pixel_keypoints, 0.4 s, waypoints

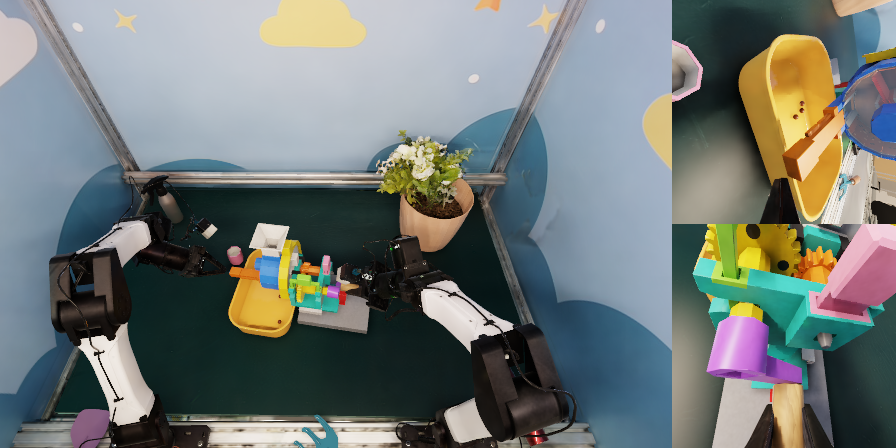R 39 156 871, -73 17 66, 15 -90 40, 21. L -302 118 934, 81 32 49, 56 -22 -80, 0. Camera 898, 0 -63 -77

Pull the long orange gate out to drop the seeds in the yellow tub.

R555608499514615506515604496
